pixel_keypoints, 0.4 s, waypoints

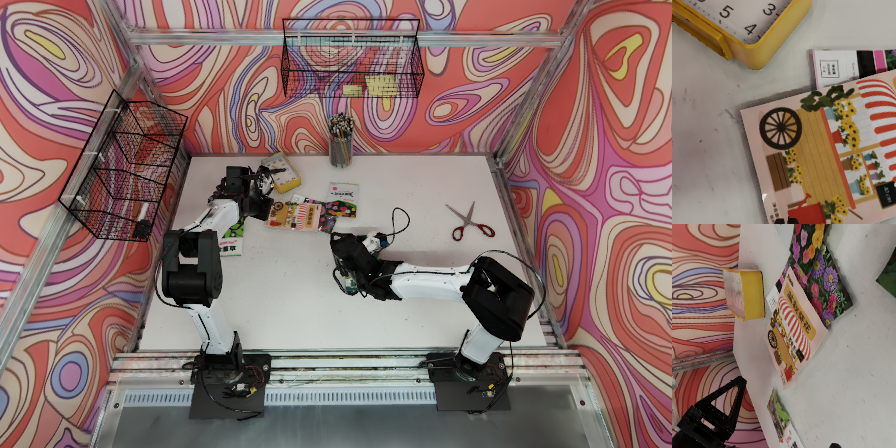R 1 48 986, -38 -42 83, 21 83 52, 41. L -215 -56 1103, 25 -4 97, 93 30 -22, 0. Camera 985, 0 -54 -84

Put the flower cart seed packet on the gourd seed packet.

R503539529484492519488521526 L412472500434474500428471500
